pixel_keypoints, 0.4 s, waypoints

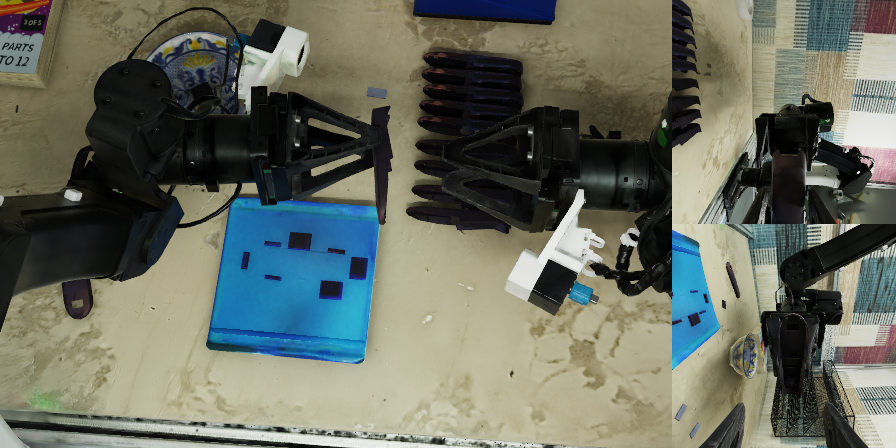R 102 -45 742, -99 -5 10, -8 -37 -93, 55. L 22 -64 748, 100 -2 -2, -2 -36 -93, 27. Camera 860, -4 -31 -95

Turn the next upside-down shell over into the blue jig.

R747431485593456479599404468 L386383488531373499532388467
